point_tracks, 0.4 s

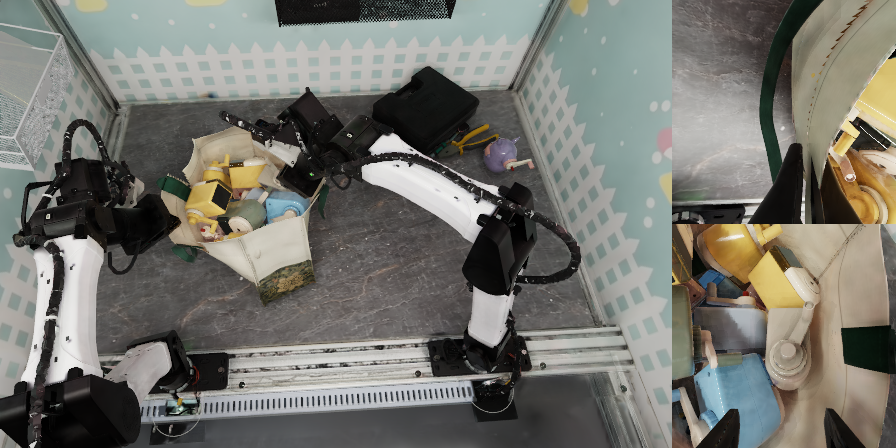R -85 -101 809, -45 5 89, 45 -85 28, 50. L -308 -2 785, 29 -4 96, 79 -55 -27, 3. Camera 873, 0 -49 -87
0: (318.2, 161.0, 0.703)
1: (283.9, 187.1, 0.800)
2: (301.2, 158.0, 0.819)
10: (123.5, 225.8, 0.670)
11: (177.4, 219.7, 0.782)
12: (168.9, 226.4, 0.788)

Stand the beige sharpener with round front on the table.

0: (315.0, 159.0, 0.705)
1: (282.1, 183.8, 0.804)
2: (300.2, 155.3, 0.822)
10: (123.5, 225.7, 0.670)
11: (176.7, 219.9, 0.782)
12: (169.4, 225.8, 0.787)
